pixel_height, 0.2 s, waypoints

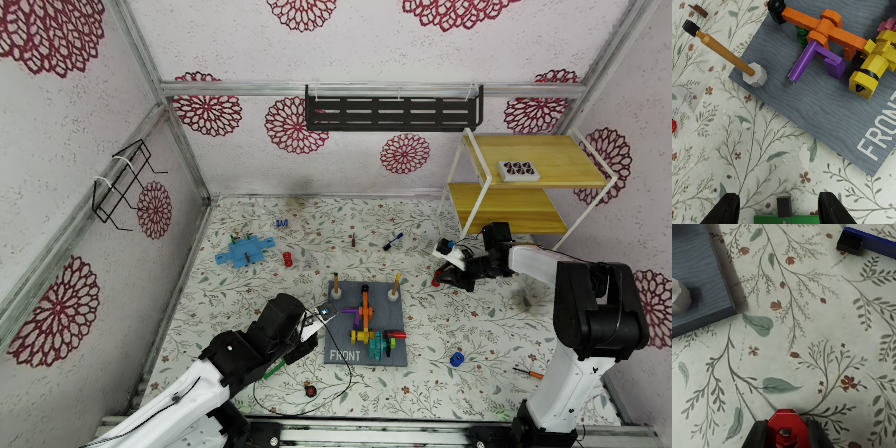R 291 777 464, -64 73 25, 41 5 91, 24. L -73 694 285, 35 75 56, 51 35 -79, 43. Camera 833, -1 76 65, 100 1 0

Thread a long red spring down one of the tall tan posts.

R442265118501501500476 L307325139500500500499
